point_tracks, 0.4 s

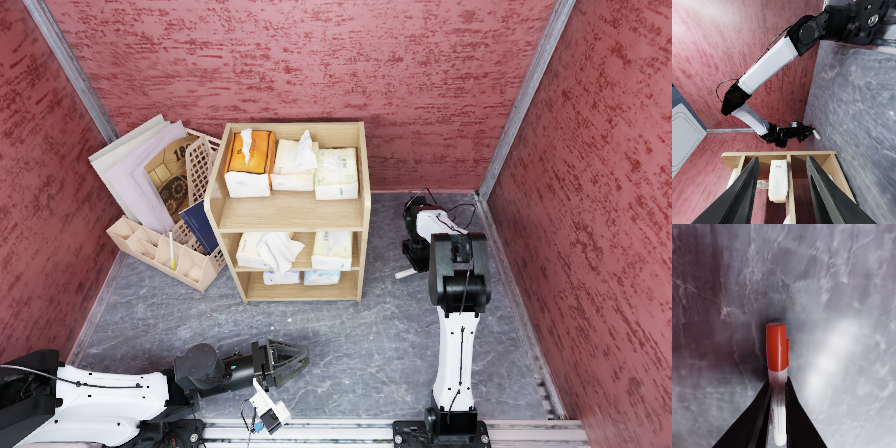R 243 126 1052, 16 58 80, 36 72 -60, 16. L -66 261 709, 97 -18 18, -1 66 75, 50. Camera 905, 0 -64 -77
0: (420.8, 245.5, 0.956)
1: (416.7, 262.7, 1.062)
2: (422.7, 272.5, 1.041)
10: (240.0, 372.8, 0.688)
11: (303.1, 364.1, 0.735)
12: (301.2, 350.3, 0.683)

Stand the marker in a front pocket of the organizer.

0: (423.9, 243.5, 0.920)
1: (419.8, 262.7, 1.024)
2: (425.6, 271.5, 1.005)
10: (240.1, 373.7, 0.686)
11: (303.5, 364.7, 0.733)
12: (301.3, 351.8, 0.679)
